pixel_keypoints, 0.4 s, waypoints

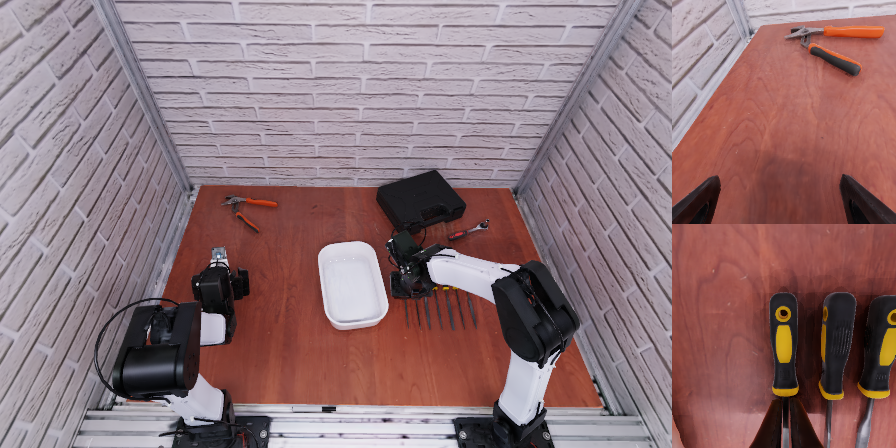R 191 189 965, 0 43 90, 100 1 0, 5. L -312 137 953, -30 -35 89, 95 -6 30, 85. Camera 886, 1 -63 -78

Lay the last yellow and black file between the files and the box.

R578580492562599493576600493 L387610500406572500366577500
